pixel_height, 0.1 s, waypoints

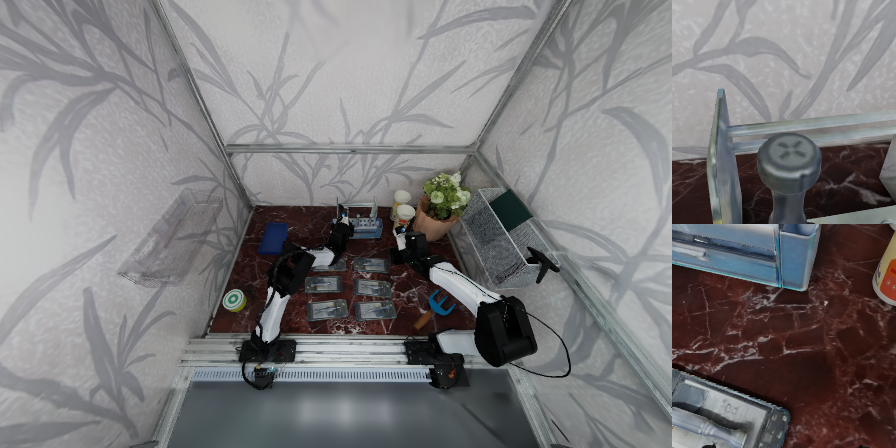R 258 761 473, -19 71 68, 96 0 26, 59. L 42 738 640, 15 13 98, 99 0 -15, 14. Camera 895, 0 77 63, 100 0 0

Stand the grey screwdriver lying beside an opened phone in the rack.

R396250134501500500501 L345220147500500500494
